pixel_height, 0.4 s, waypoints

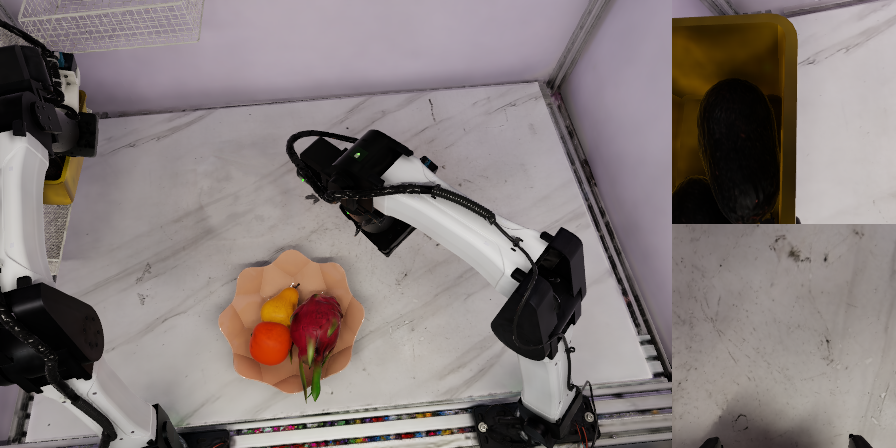R 74 694 356, 24 94 24, 66 2 -75, 58. L -435 608 481, -27 80 53, 96 29 6, 3. Camera 869, -1 89 46, 100 1 0

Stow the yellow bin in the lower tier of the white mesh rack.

R385227176500500500501 L065136260503499514497
